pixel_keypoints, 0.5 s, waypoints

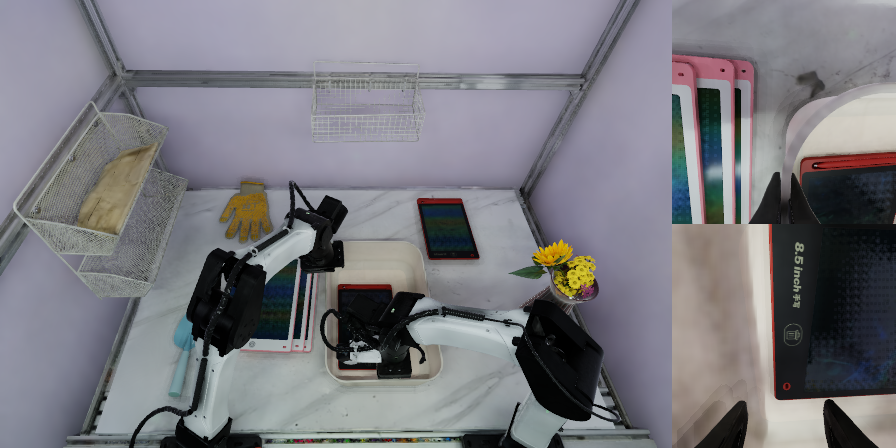R 120 305 850, 5 57 82, -2 -82 58, 52. L -23 111 978, 12 44 89, 99 -9 -9, 4. Camera 895, 1 -63 -77

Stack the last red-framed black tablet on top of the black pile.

R555685526549725535547681524 L484538500495564500487565500
